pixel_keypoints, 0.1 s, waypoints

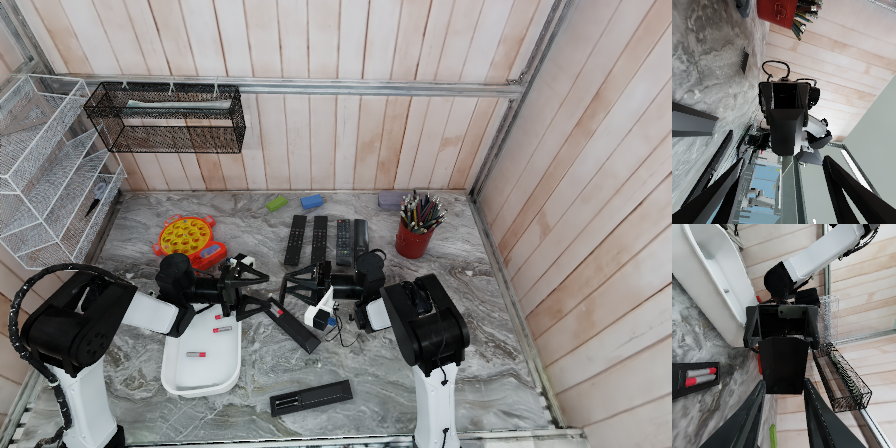R -102 136 846, -100 -5 -2, 5 -81 -59, 40. L -157 151 825, 100 4 1, 4 -82 -58, 81. Camera 879, 3 -64 -77

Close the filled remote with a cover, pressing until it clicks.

R508592499455601497455576502 L383598500436574498439625503
